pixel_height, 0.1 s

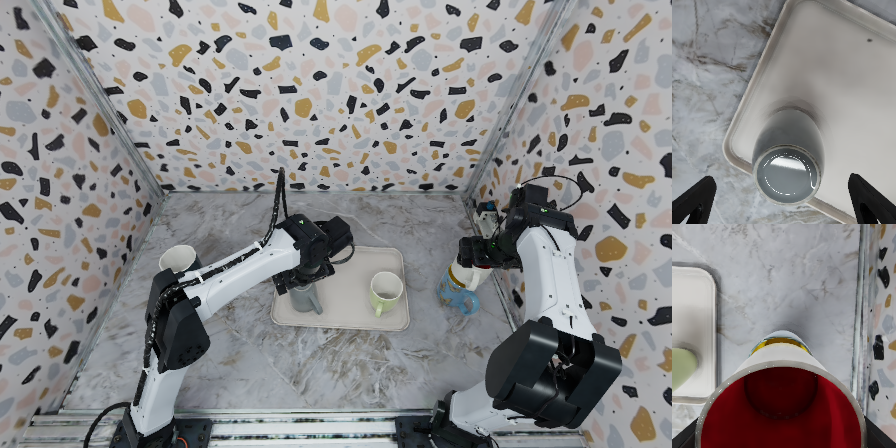R 353 598 392, -1 94 33, 100 1 1, 83. L -78 665 378, -19 94 27, 90 5 44, 94. Camera 792, 1 77 64, 100 -2 0

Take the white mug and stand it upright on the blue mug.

R476259188502500498459 L302280114501500499501
